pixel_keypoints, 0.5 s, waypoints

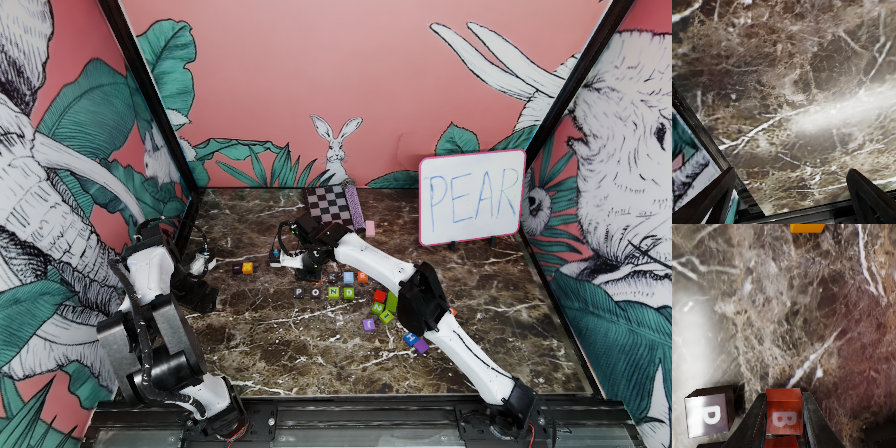R -107 147 963, -44 48 76, 1 -84 54, 28. L -353 196 819, 1 58 82, 94 27 -20, 92. Camera 863, 2 -64 -77

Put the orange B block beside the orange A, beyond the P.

R480548486462586484464558491 L341586500381628499341606501
